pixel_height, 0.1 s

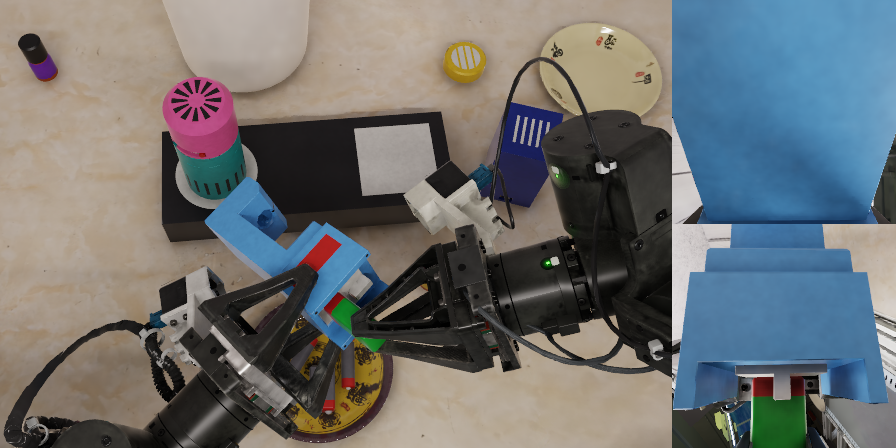R 38 487 141, -92 37 -14, 39 91 -16, 26. L -5 511 166, 69 -15 71, -37 -91 16, 64. Camera 745, 2 91 42, 100 -2 0

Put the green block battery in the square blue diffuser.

R378331260499499501474 L316304237500499499459
